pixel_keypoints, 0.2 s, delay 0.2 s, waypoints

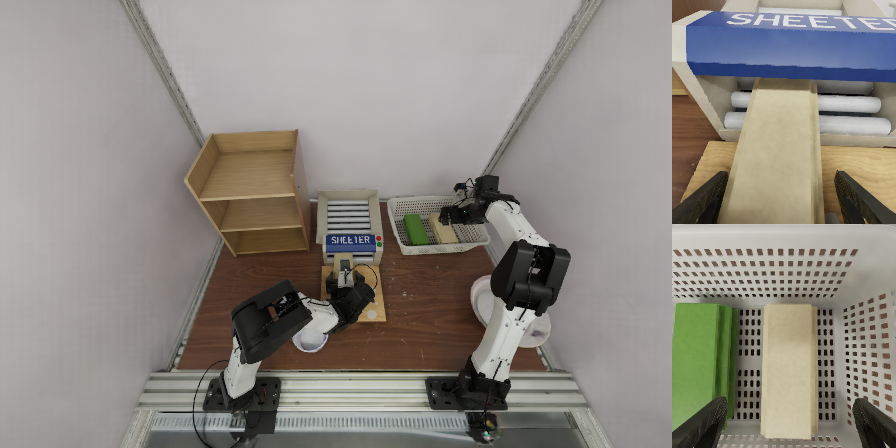R 451 -21 875, -1 15 99, 100 -4 2, 90. L 30 183 825, -3 -46 89, 100 -4 2, 85. Camera 795, -1 -64 -77

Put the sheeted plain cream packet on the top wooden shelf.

R635483499601493499631491500 L511612509518574507496576506
